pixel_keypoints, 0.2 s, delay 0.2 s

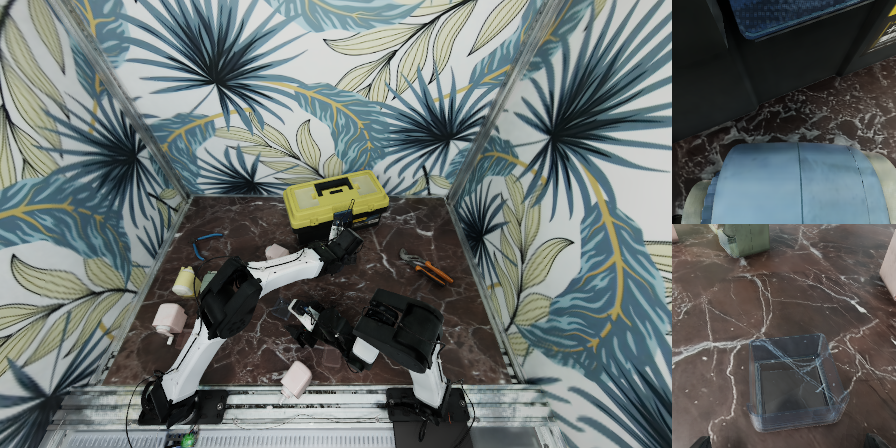R -121 280 766, -80 -12 58, 49 -68 54, 75. L 0 86 888, 3 -11 99, 100 8 -2, 92. Camera 801, 1 -62 -78

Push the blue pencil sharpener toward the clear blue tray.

R491660500450662497470616503 L499542507519533504484530508
